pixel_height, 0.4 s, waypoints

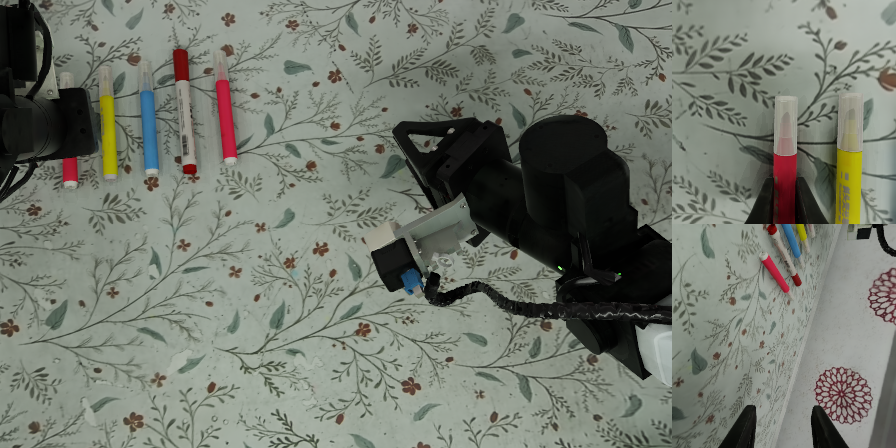R 74 615 237, -63 49 60, -36 -87 34, 36. L -289 731 309, -5 91 41, 99 0 13, 14. Camera 750, 0 97 26, 100 0 0

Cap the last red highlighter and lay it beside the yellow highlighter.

R414149134500500500501 L066125019500500500522
